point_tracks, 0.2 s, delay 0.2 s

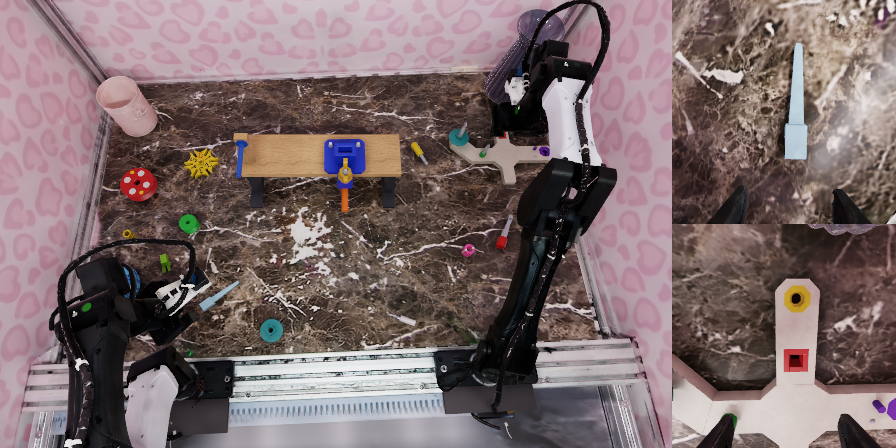R 405 -215 946, 2 19 98, 100 -3 -2, 66. L -302 170 814, 29 8 95, 61 75 -25, 52. Camera 879, 0 -34 -94
0: (531.2, 108.8, 0.829)
1: (489.7, 133.2, 0.947)
2: (526.3, 132.0, 0.946)
10: (142.5, 315.6, 0.700)
11: (196.1, 322.0, 0.805)
12: (177.8, 293.6, 0.823)

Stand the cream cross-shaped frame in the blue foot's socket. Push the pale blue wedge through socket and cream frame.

0: (534.1, 108.7, 0.840)
1: (492.0, 131.7, 0.959)
2: (528.1, 130.9, 0.958)
10: (142.4, 316.0, 0.699)
11: (196.5, 323.2, 0.803)
12: (178.4, 294.8, 0.823)
